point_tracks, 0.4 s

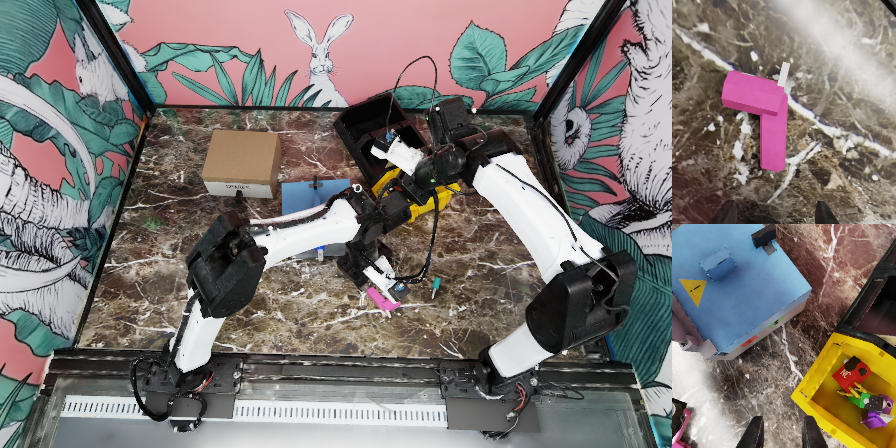R 124 -78 797, -47 15 87, 52 -75 41, 20. L 70 122 852, 15 64 76, -77 56 -32, 44. Camera 875, 0 -47 -88
0: (437.4, 170.5, 0.692)
1: (392.0, 193.0, 0.789)
2: (400.8, 179.3, 0.805)
10: (362.5, 247.3, 0.761)
11: (357.1, 288.6, 0.842)
12: (378.8, 270.9, 0.862)

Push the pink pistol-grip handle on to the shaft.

0: (436.6, 170.7, 0.692)
1: (391.1, 193.6, 0.788)
2: (400.0, 179.6, 0.805)
10: (365.9, 253.4, 0.784)
11: (360.3, 293.0, 0.864)
12: (381.9, 275.8, 0.884)
